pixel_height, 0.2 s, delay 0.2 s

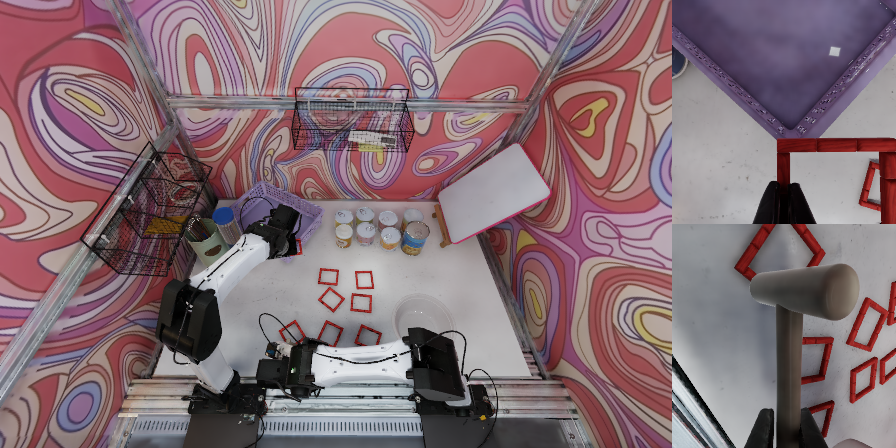R -53 804 202, 4 86 50, 24 -49 84, 12. L -174 748 500, -12 87 48, 98 2 20, 7. Camera 896, 0 78 63, 100 -1 0

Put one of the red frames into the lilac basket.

R315347094500500501488 L283232160500516498493
